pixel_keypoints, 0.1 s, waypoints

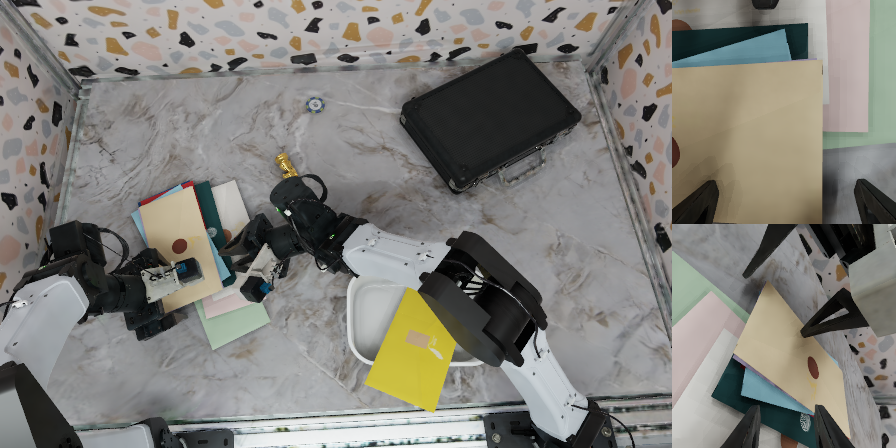R -183 60 809, -90 29 33, -44 -72 -54, 34. L -283 121 810, 38 14 92, 35 89 -28, 86. Camera 828, 0 -38 -93

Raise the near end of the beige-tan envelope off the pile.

R455523500405568501386534497 L284601510346642512330555508
